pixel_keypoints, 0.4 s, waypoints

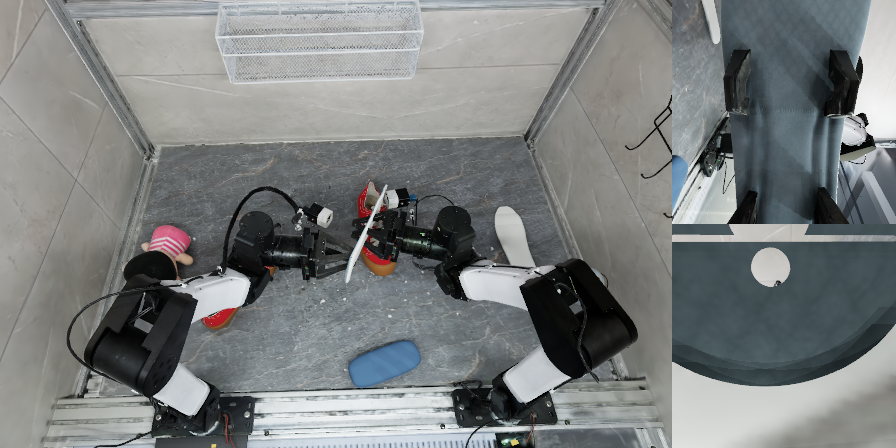R 46 12 803, -97 -19 12, 1 52 85, 41. L 24 65 769, 100 7 -3, 1 -56 -83, 35. Camera 900, -1 -53 -85

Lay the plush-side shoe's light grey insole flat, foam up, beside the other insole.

R581527501523499506522520499 L451544500513533482512565516
